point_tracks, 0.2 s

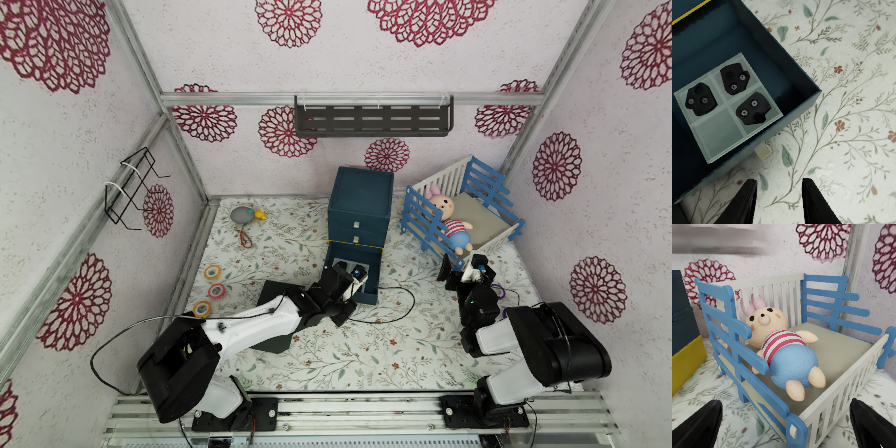R 368 105 874, 14 -74 66, 99 12 -8, 94. L 29 215 841, 41 16 90, 67 62 -42, 33. Camera 882, 0 -64 -77
0: (469.1, 297.2, 0.795)
1: (442.9, 257.6, 0.879)
2: (483.1, 262.6, 0.869)
10: (327.5, 304.6, 0.733)
11: (353.0, 308.3, 0.830)
12: (340.0, 294.5, 0.852)

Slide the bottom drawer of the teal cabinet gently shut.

0: (469.0, 297.2, 0.795)
1: (442.9, 257.5, 0.879)
2: (483.0, 262.6, 0.869)
10: (331.0, 321.4, 0.737)
11: (353.4, 308.6, 0.844)
12: (336.1, 300.0, 0.858)
